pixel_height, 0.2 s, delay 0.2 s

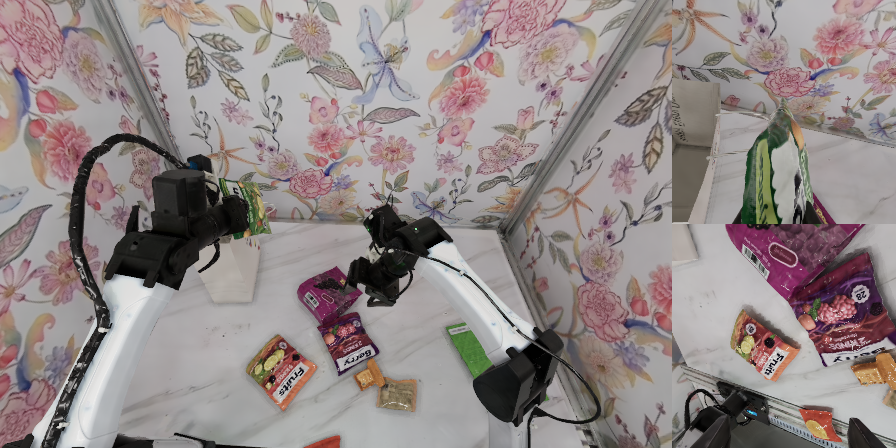R 52 613 358, -46 89 0, 88 46 -16, 66. L -201 429 459, 16 45 88, 95 -32 -1, 26. Camera 834, 0 72 69, 100 0 0

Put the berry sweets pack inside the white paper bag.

R356309171504475480501 L217197410491499519497
